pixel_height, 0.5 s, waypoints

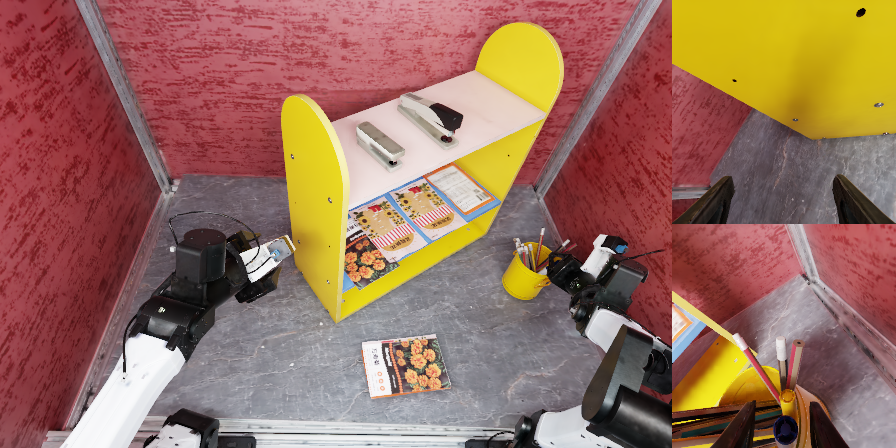R 528 733 507, 9 44 89, 85 44 -30, 36. L -124 613 433, 41 47 79, 51 60 -62, 67. Camera 871, 1 77 64, 100 -2 0

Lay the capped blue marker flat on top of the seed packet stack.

R560263136499500500464 L265255259500500500501
